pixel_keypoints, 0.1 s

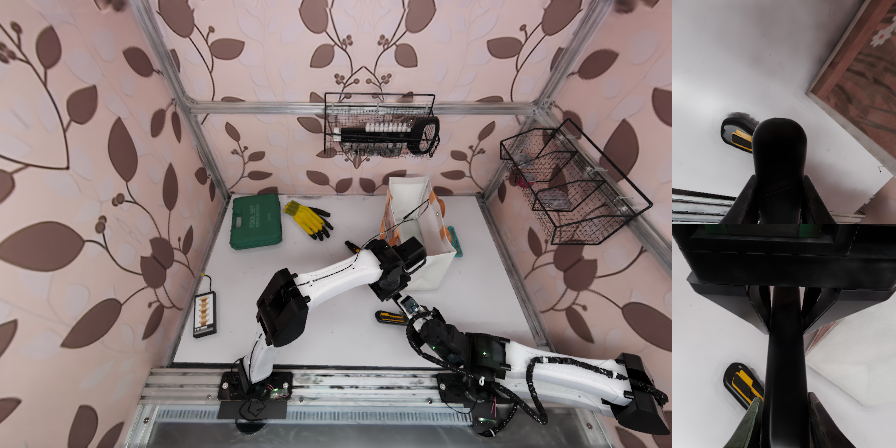R 204 246 787, -37 -29 88, 77 -63 12, 29. L 163 195 818, 23 49 84, 81 -58 12, 28. Camera 891, -1 -62 -78

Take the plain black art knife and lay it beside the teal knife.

R599668497567631498572624494 L552578500557595498552601502
